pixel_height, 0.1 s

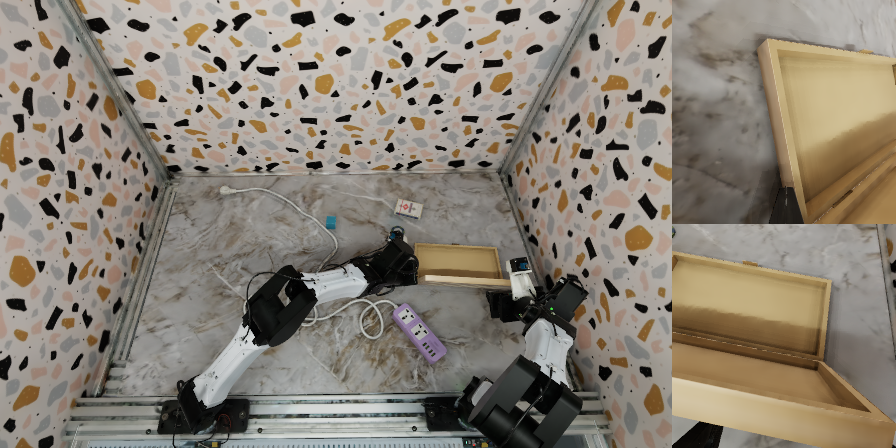R 419 872 387, -5 70 71, 99 -5 11, 80. L 210 946 482, 63 68 38, 77 -60 -22, 0. Camera 964, -1 82 57, 100 1 0

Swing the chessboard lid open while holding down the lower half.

R502299084514493499499 L413273018
